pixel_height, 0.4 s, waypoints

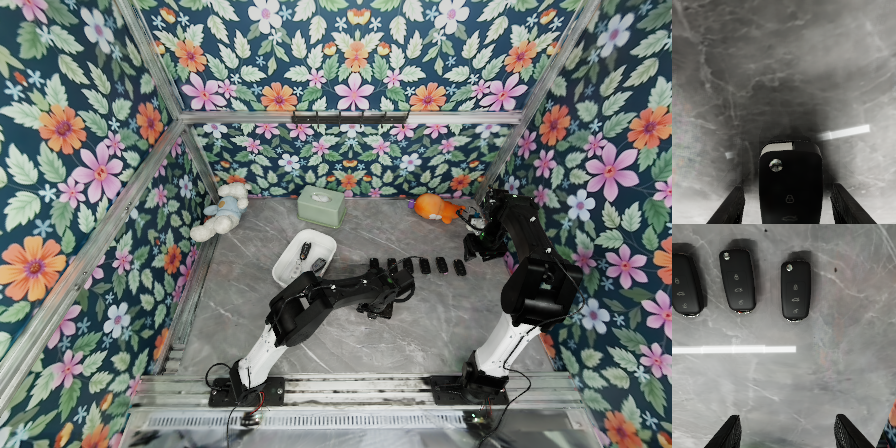R 446 745 466, 0 100 -1, 100 0 1, 54. L 125 881 352, 1 99 16, 97 3 -22, 56. Camera 896, 0 78 63, 100 0 0

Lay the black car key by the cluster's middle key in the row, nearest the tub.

R476260153498500500501 L374309015500500498501
